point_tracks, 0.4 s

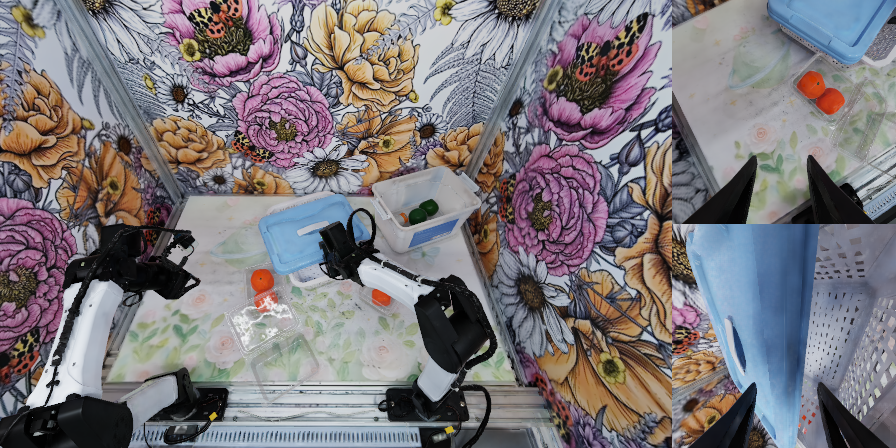R -21 93 890, -28 0 96, 29 95 9, 61. L -378 138 740, 26 20 94, 86 39 -32, 52. Camera 867, 1 -64 -76
0: (340.7, 259.0, 0.775)
1: (325.3, 241.9, 0.886)
2: (333.1, 266.8, 0.893)
10: (146.8, 276.4, 0.627)
11: (197.9, 284.5, 0.728)
12: (178.4, 271.8, 0.751)

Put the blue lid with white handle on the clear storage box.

0: (339.0, 259.7, 0.784)
1: (323.9, 243.3, 0.896)
2: (331.3, 267.0, 0.902)
10: (146.8, 276.5, 0.627)
11: (197.9, 284.5, 0.729)
12: (178.4, 271.8, 0.752)
